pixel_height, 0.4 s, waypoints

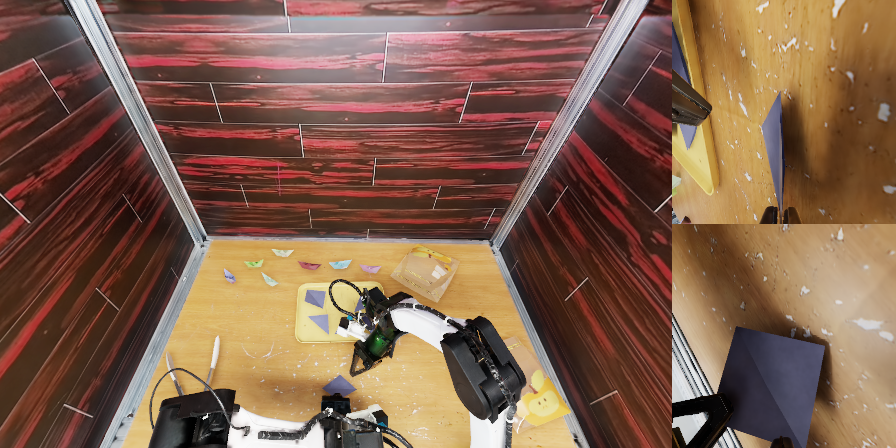R 39 830 272, -58 70 -42, 54 71 46, 0. L -5 837 210, 5 68 73, 0 73 -69, 2. Camera 888, -1 71 70, 100 1 0

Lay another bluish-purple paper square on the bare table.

R352373047499501501500 L335398039504500505499
